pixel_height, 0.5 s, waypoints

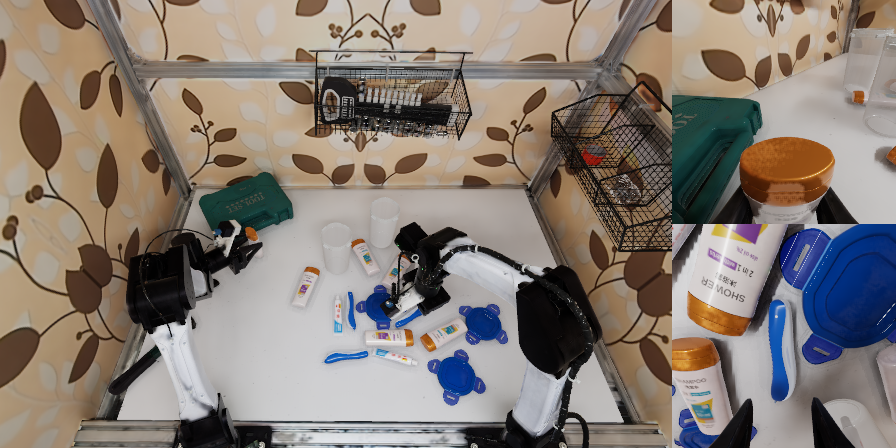R 199 832 414, 1 100 -1, -46 1 89, 43. L -234 815 598, 75 14 65, 65 3 -76, 42. Camera 887, -1 78 63, 100 1 0

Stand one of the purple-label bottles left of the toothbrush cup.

R421305048509501505501 L253244058496497500515
